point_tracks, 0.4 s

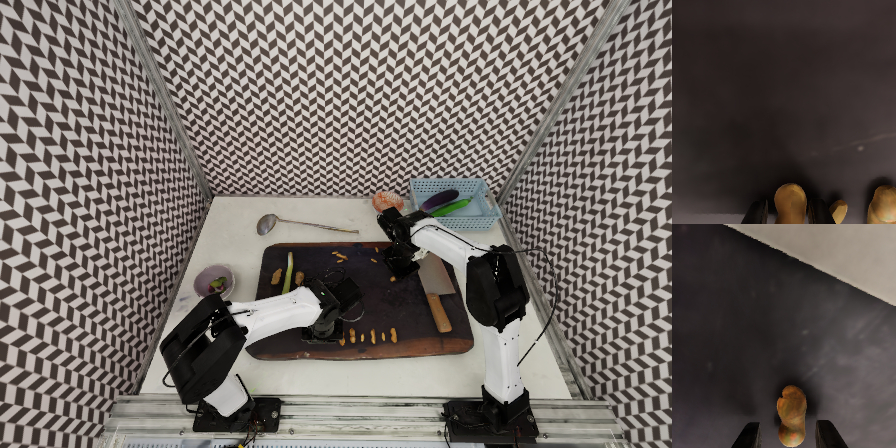R 183 155 922, -1 63 78, 53 66 -53, 31. L -35 303 809, -2 59 81, 100 -1 3, 22. Camera 865, 1 -63 -77
0: (402.7, 252.8, 0.829)
1: (390.4, 268.2, 0.936)
2: (400.9, 280.8, 0.909)
10: (322.3, 321.9, 0.712)
11: (331.0, 336.3, 0.810)
12: (315.3, 336.6, 0.809)

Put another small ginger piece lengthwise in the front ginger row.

0: (402.6, 254.2, 0.836)
1: (390.4, 269.4, 0.942)
2: (400.9, 282.0, 0.915)
10: (322.2, 317.1, 0.691)
11: (331.7, 332.1, 0.789)
12: (316.0, 332.5, 0.788)
